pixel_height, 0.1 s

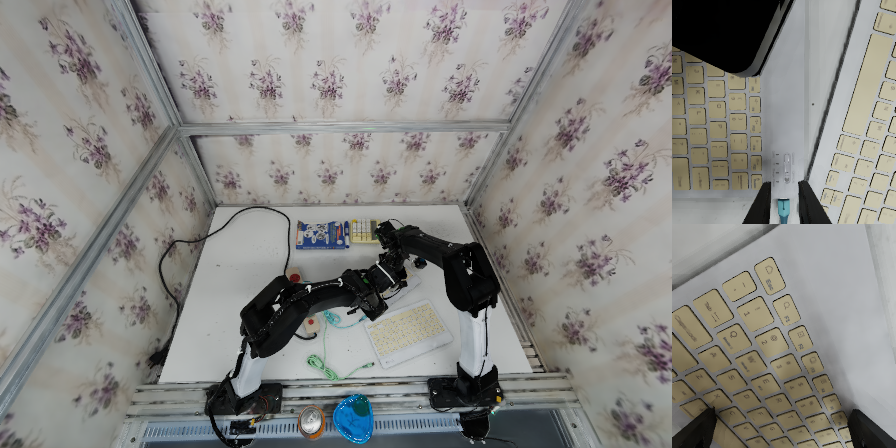R 205 872 500, 2 100 2, 16 2 -99, 90. L 133 845 378, 29 94 21, 58 0 -81, 16. Camera 892, 1 76 65, 100 -1 0

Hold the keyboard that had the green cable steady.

R389278018499500500500 L362318019487500519499
